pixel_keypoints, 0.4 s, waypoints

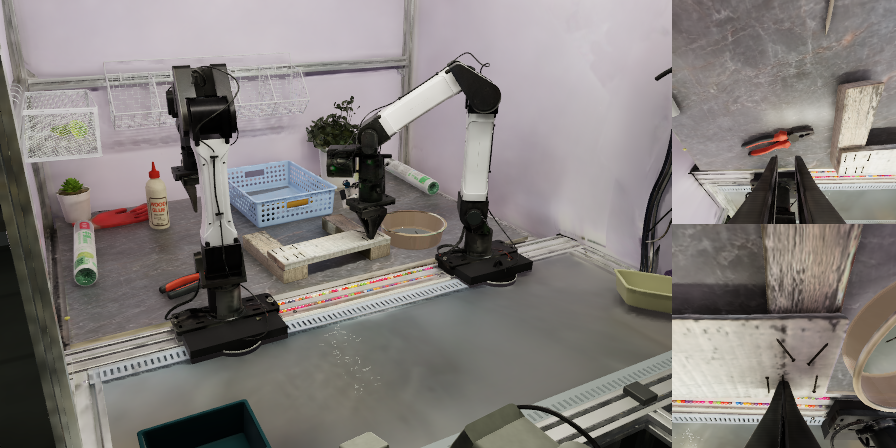R 83 23 1341, 2 93 37, 85 -21 48, 0. L -309 -43 1277, 0 93 37, 91 -16 39, 20. Camera 587, 0 -93 -38

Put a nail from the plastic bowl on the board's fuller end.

R534442500529516497541512502 L360395500372470499357474501
